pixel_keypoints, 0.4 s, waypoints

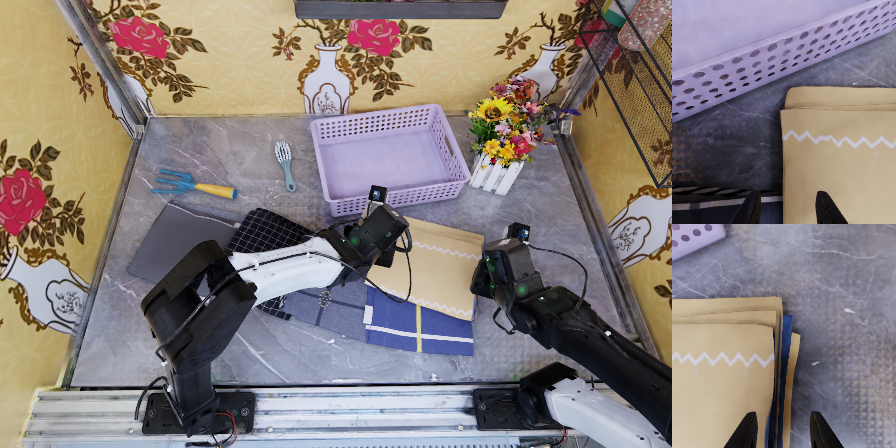R 316 97 838, 11 -16 98, 96 27 -7, 34. L 84 30 864, 27 -15 95, 95 20 -24, 35. Camera 839, -1 -51 -86

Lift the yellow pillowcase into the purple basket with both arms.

R671597492643563493666574493 L531540502553527503531520501
